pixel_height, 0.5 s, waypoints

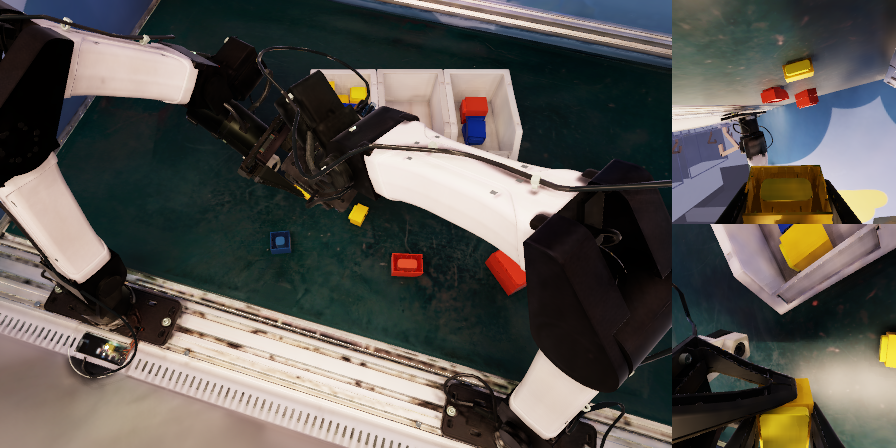R -40 585 363, -28 87 40, 79 45 -43, 31. L -50 592 368, 79 45 -43, 56 -21 80, 47. Camera 699, -1 90 44, 100 1 0

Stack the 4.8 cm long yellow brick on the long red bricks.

R310181114500500499469 L307179108500500499519
